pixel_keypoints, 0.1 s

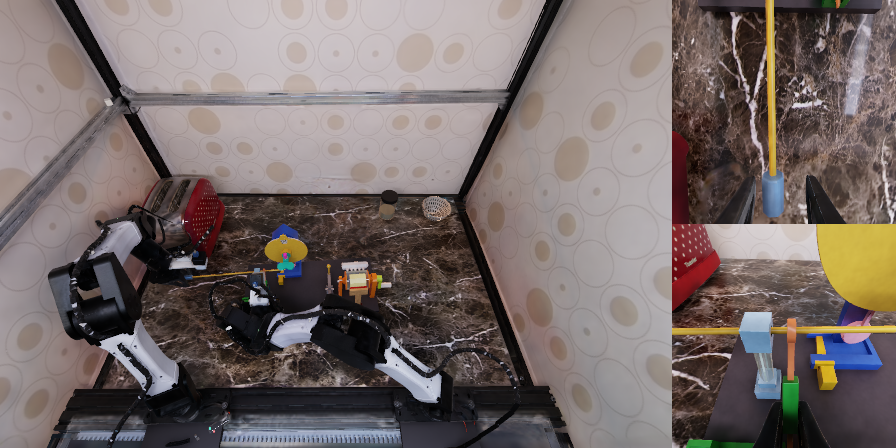R -212 200 903, -7 -46 89, 100 -6 5, 9. L -443 160 884, 28 60 75, 8 76 -64, 37. Camera 885, 0 -64 -77

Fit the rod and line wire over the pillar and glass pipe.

R424643500426600500433599500 L321548498349594497354564502
